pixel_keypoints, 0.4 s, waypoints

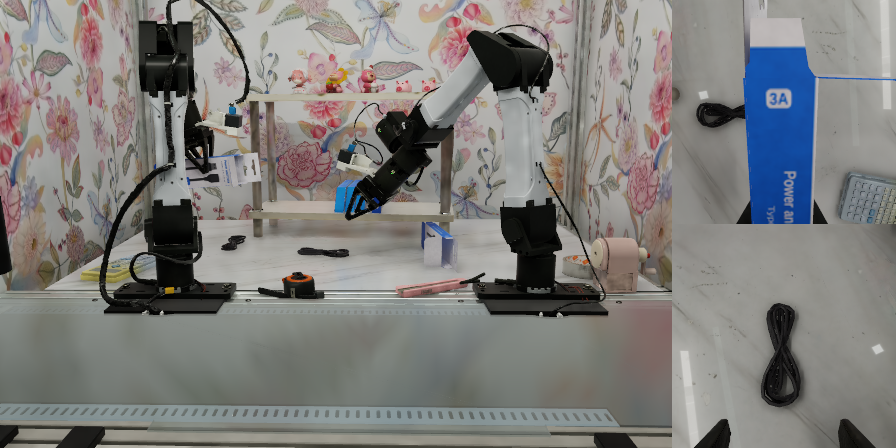R 41 -25 1392, -65 67 36, 34 -17 93, 61. L -281 -123 1405, 31 93 21, -15 27 -95, 22. Camera 333, -1 -98 -19

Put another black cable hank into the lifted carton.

R556427500512490496524481501 L351341504368422504374418499
